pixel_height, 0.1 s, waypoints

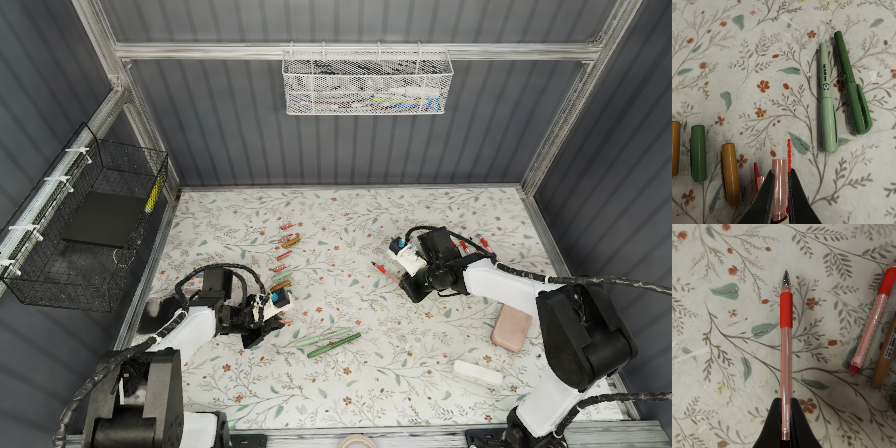R 168 826 493, -38 85 37, 74 4 67, 8. L -142 823 387, 64 72 28, 34 6 -94, 12. Camera 877, -1 77 64, 100 1 0

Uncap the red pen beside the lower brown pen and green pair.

R399263050512535502492 L269335029494479491489
